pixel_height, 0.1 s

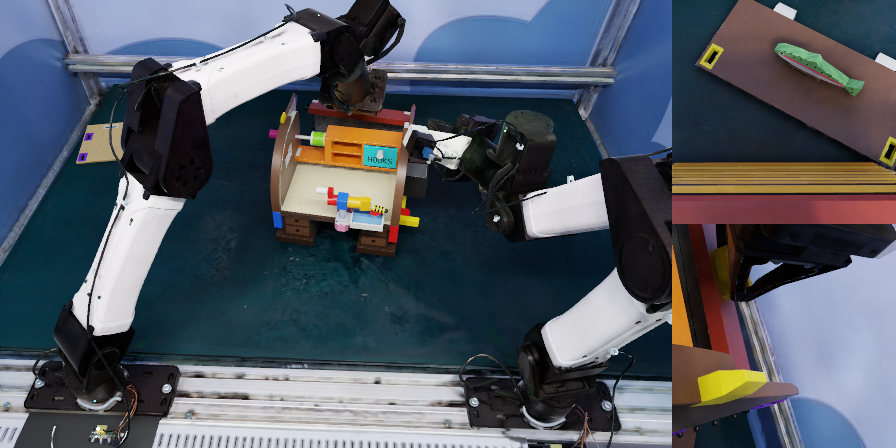R 163 488 663, -49 7 87, 32 -91 25, 0. L 40 508 754, 16 77 62, 97 -1 -23, 40. Camera 686, 0 74 68, 100 0 0

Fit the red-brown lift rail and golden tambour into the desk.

R437125198500500500500 L355085210511493498460
